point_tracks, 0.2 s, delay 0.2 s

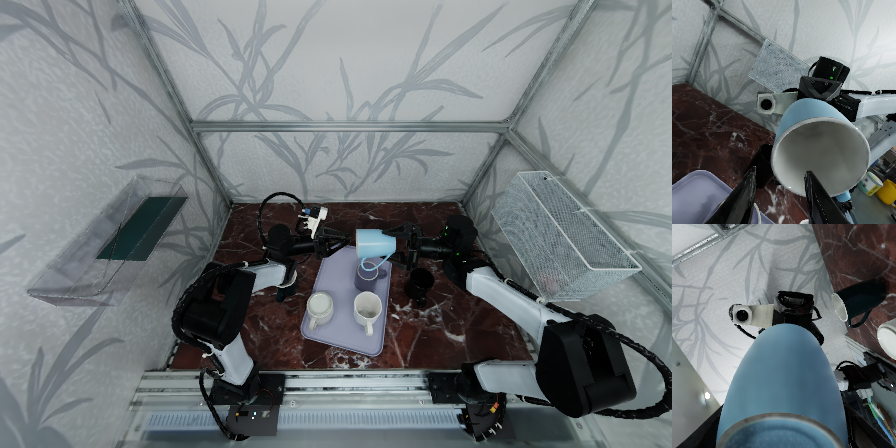R 139 58 637, -99 -7 15, 1 90 44, 73. L 27 45 675, 99 -14 -1, 3 32 -95, 35. Camera 799, 0 -64 -77
0: (430.2, 248.3, 0.618)
1: (387.0, 229.9, 0.616)
2: (384.0, 258.4, 0.658)
10: (305.1, 244.6, 0.676)
11: (345.6, 242.7, 0.649)
12: (344.3, 235.7, 0.701)

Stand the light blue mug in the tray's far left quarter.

0: (430.4, 247.5, 0.617)
1: (386.3, 235.4, 0.625)
2: (384.6, 251.2, 0.648)
10: (305.1, 244.6, 0.676)
11: (345.6, 242.8, 0.649)
12: (344.3, 235.6, 0.702)
